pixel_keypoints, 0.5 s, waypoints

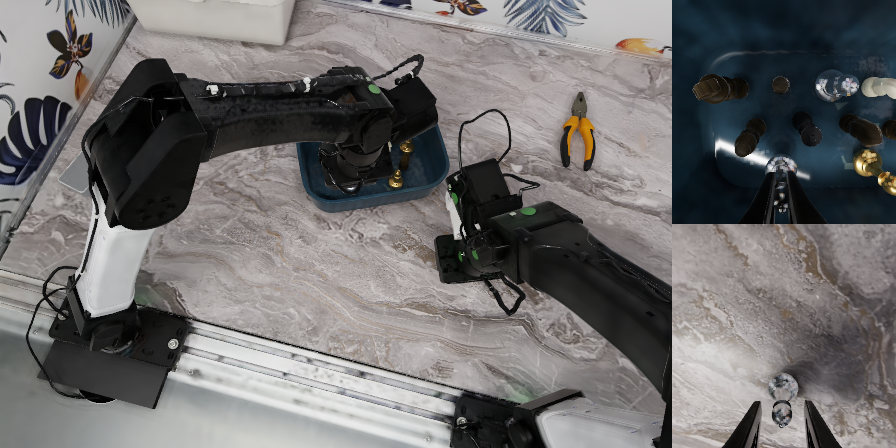R 189 60 719, -2 20 98, 99 -11 4, 31. L 26 -79 769, -5 18 98, 98 -16 8, 11. Camera 722, -1 -40 -92

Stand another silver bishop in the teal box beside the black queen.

R643542514601561511636554512 L521400516521433513509436514
